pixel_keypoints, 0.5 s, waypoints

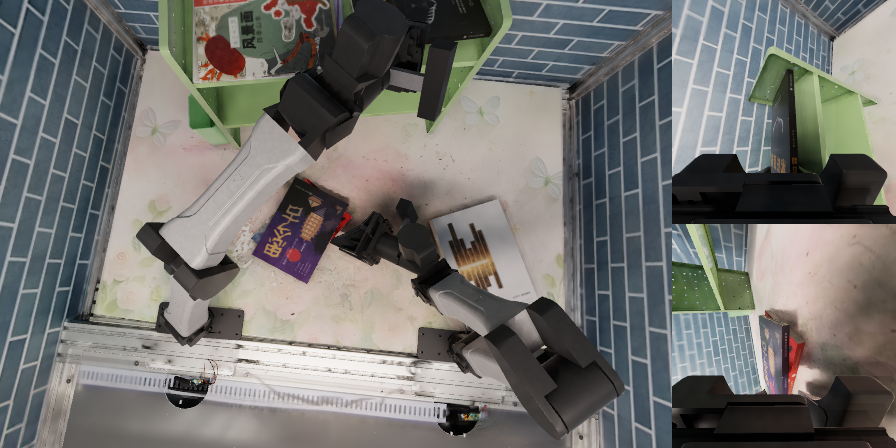R 9 50 715, -79 -35 50, 38 35 86, 49. L 72 -302 490, 53 -69 50, 5 61 79, 40. Camera 756, 0 -15 -99

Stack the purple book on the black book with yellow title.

R549565500497525496509540504 L502327475540307492543244491
